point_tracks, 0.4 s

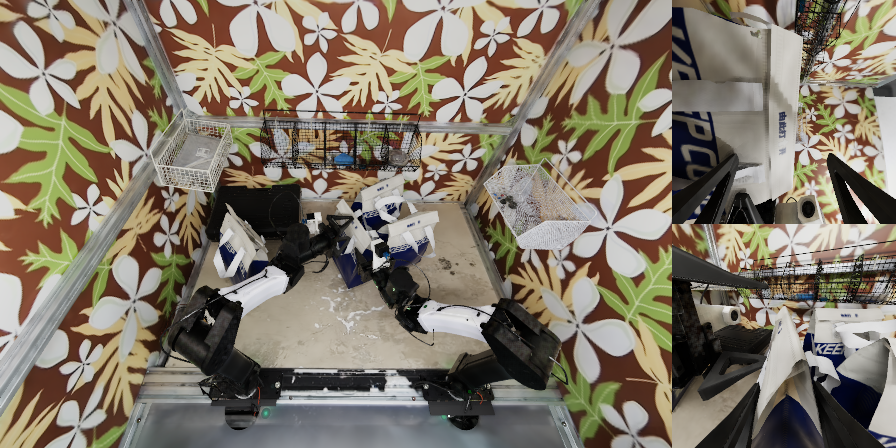R 90 76 807, -40 -71 57, 92 -30 26, 56. L 37 18 796, 82 -39 42, 6 -67 -74, 94. Camera 889, 2 -63 -78
0: (384.8, 281.0, 0.738)
1: (354.2, 252.5, 0.797)
2: (375.9, 244.5, 0.817)
10: (314.8, 246.6, 0.746)
11: (350.0, 216.9, 0.754)
12: (346.6, 241.4, 0.839)

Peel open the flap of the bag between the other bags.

0: (384.9, 281.0, 0.737)
1: (355.5, 252.4, 0.798)
2: (374.2, 245.3, 0.815)
10: (318.7, 238.8, 0.726)
11: (354.6, 207.7, 0.730)
12: (351.3, 233.1, 0.817)
